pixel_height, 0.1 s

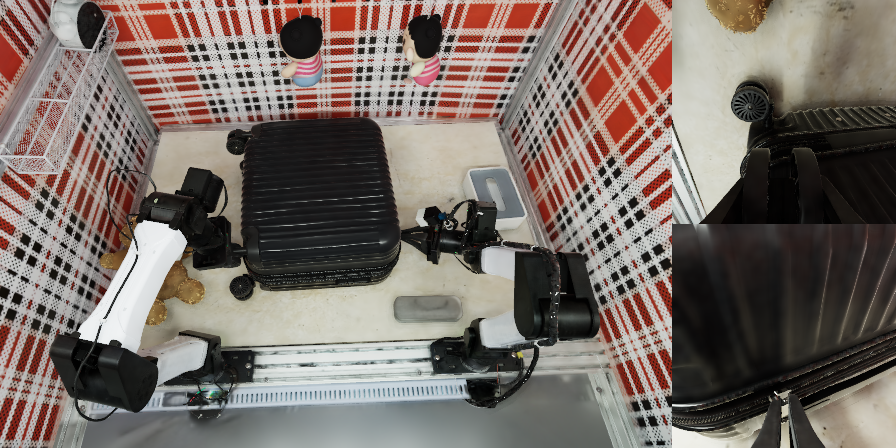R 164 823 447, -91 28 30, 32 0 95, 8. L -246 747 362, 7 98 17, -12 -16 98, 45. Camera 930, 0 86 50, 100 1 0

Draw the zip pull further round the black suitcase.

R405248102489496500492 L225254183500500500455
